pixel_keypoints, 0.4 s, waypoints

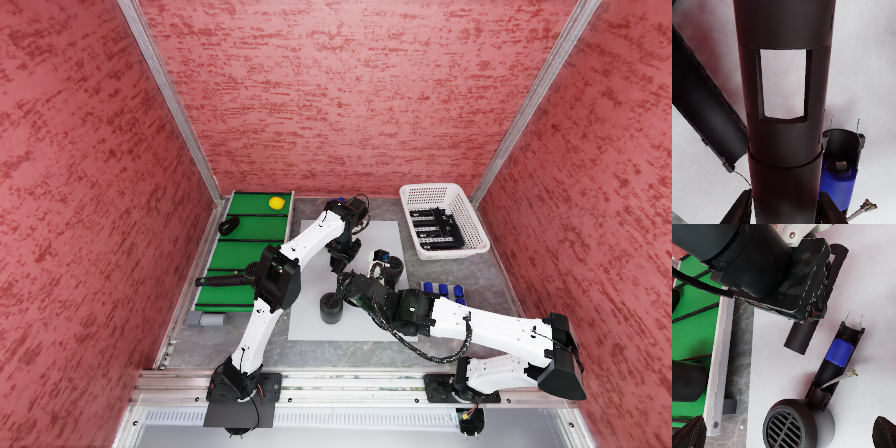R 54 159 747, -32 -18 93, 88 31 36, 90. L 28 117 923, 6 59 80, 86 38 -34, 34. Camera 893, 1 -63 -78

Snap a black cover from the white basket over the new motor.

R504655582478616589518610552 L505525503506559504501554492
